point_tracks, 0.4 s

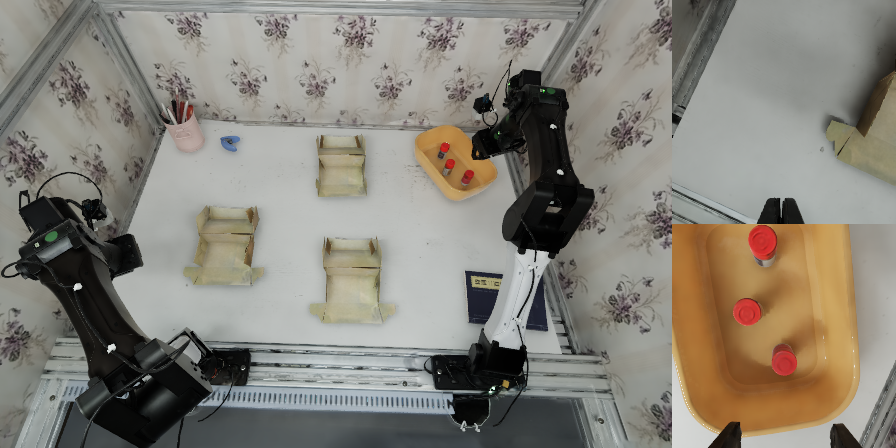R 383 -184 908, -5 21 98, 95 -30 11, 45. L -425 76 712, -17 15 97, 92 -34 21, 0. Camera 832, 1 -51 -86
0: (508.3, 131.4, 0.791)
1: (472.4, 156.3, 0.905)
2: (495.0, 149.5, 0.912)
10: (97.9, 258.3, 0.596)
11: (132.0, 259.8, 0.714)
12: (121.8, 263.4, 0.710)

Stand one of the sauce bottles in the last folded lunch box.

0: (503.1, 140.8, 0.830)
1: (468.3, 167.9, 0.938)
2: (488.9, 160.6, 0.951)
10: (97.7, 258.1, 0.596)
11: (131.6, 259.6, 0.714)
12: (121.4, 263.2, 0.710)
